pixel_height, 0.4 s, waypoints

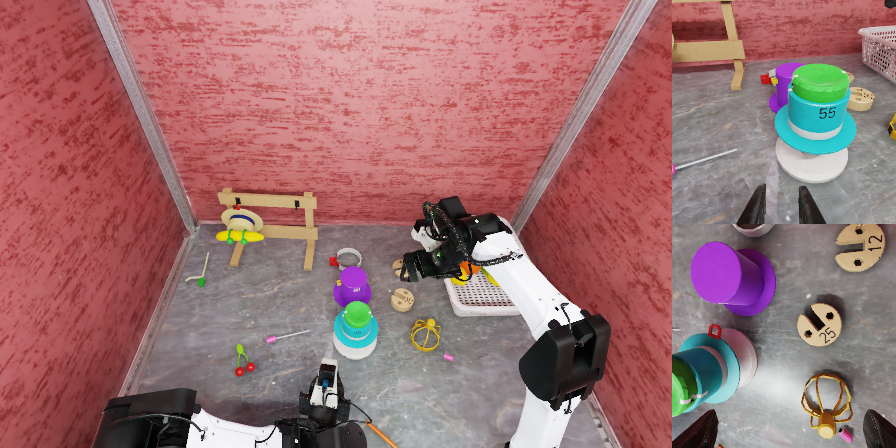R 217 686 488, -29 93 23, 93 23 28, 83. L 0 758 283, 14 21 97, 99 1 -15, 17. Camera 888, 1 72 69, 100 -2 0

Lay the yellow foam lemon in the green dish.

R435270182489545505499 L331370130500500500499
